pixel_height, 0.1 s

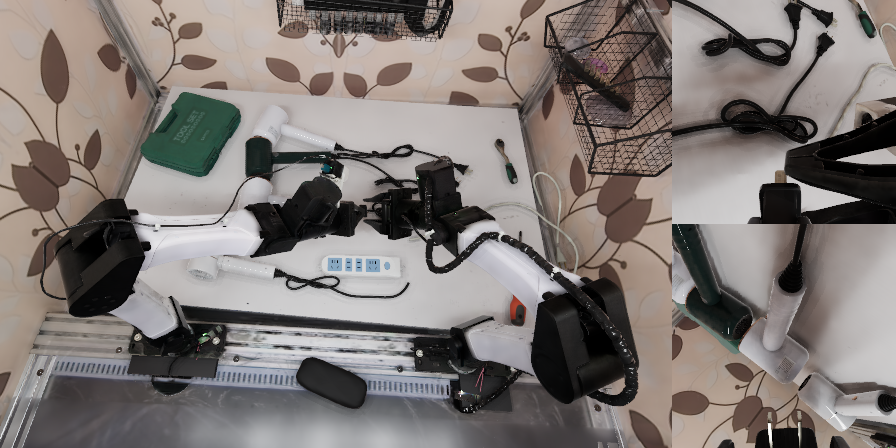R 80 694 401, -69 59 41, 3 59 -80, 39. L 52 690 392, 65 58 49, 76 -54 -37, 14. Camera 833, 1 88 47, 100 -1 0

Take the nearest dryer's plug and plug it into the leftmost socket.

R379218135498496490509 L346223136501511516486
